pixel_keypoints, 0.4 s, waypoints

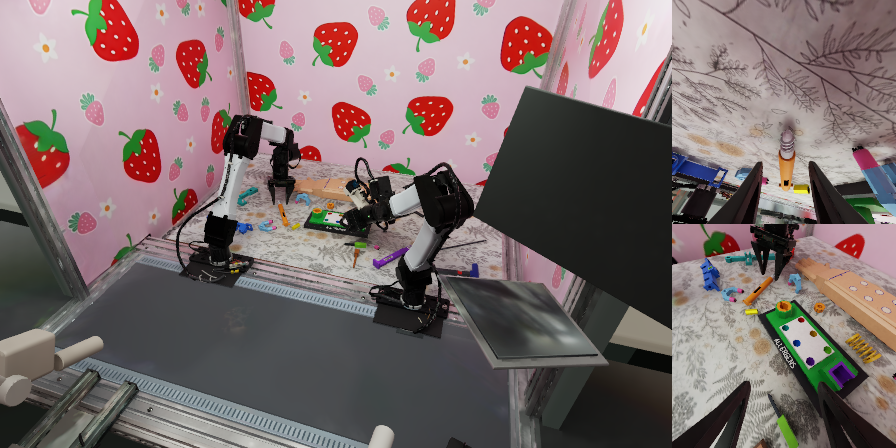R 49 -19 1371, -56 12 82, 74 -39 55, 71. L -210 -88 1582, -5 95 31, 95 -5 29, 47. Camera 872, 0 -82 -58

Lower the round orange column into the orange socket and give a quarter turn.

R538484500506498502523485498 L445424502454471502436472503
